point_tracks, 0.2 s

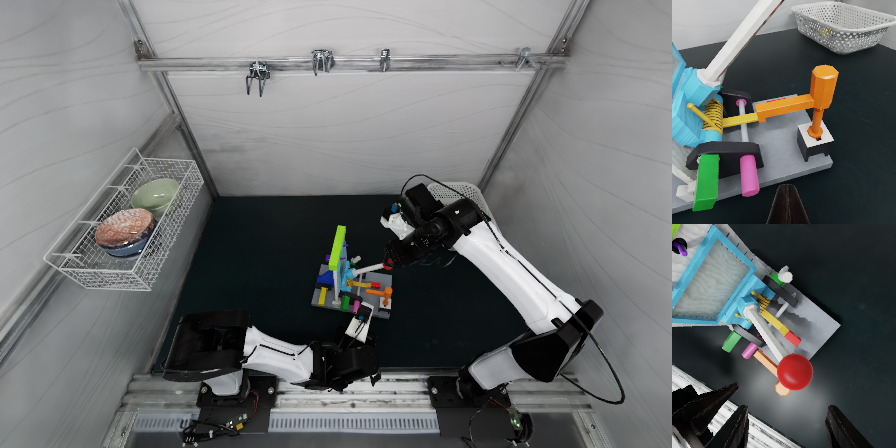R 155 90 716, -29 43 85, 87 -26 42, 48. L 79 262 760, 41 -42 81, 90 35 -27, 0. Camera 862, -1 -65 -76
0: (421.1, 241.3, 0.613)
1: (385.2, 262.8, 0.701)
2: (405.5, 254.6, 0.730)
10: (348.4, 353.4, 0.663)
11: (367.9, 320.2, 0.757)
12: (361.2, 316.9, 0.763)

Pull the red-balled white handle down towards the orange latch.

0: (418.4, 242.4, 0.623)
1: (384.9, 263.9, 0.713)
2: (405.6, 255.7, 0.740)
10: (358.7, 347.1, 0.672)
11: (374.8, 309.8, 0.760)
12: (367.8, 307.3, 0.764)
